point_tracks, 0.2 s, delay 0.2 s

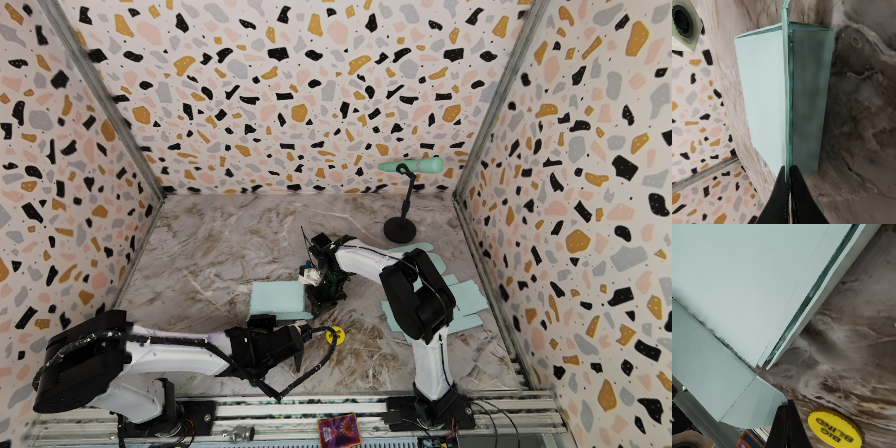R -58 249 850, -40 81 43, 72 -1 69, 0. L -181 255 825, -8 -21 98, 2 98 21, 1. Camera 858, 1 -66 -75
0: (332.1, 282.6, 0.799)
1: (312.3, 315.3, 0.843)
2: (317.9, 313.7, 0.857)
10: (261.4, 345.8, 0.708)
11: (268.7, 322.8, 0.828)
12: (268.2, 315.6, 0.823)

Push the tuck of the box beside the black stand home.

0: (335.2, 285.1, 0.805)
1: (309.6, 317.0, 0.837)
2: (314.8, 316.0, 0.853)
10: (261.3, 345.8, 0.708)
11: (268.6, 322.7, 0.828)
12: (268.1, 315.9, 0.823)
